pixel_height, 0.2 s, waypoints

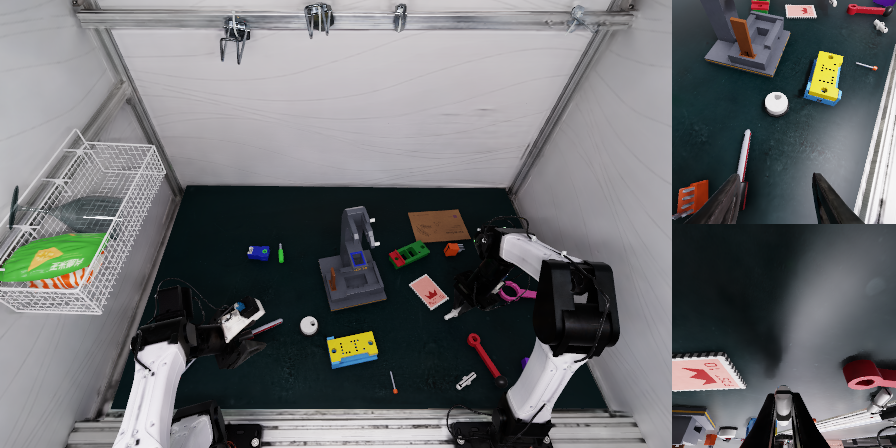R 326 835 412, -28 94 -18, 50 -1 -87, 11. L -171 754 309, 67 65 37, 49 0 -87, 59. Camera 877, 1 77 64, 100 -1 0

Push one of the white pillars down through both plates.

R453306051518469470489 L255334123499501500501
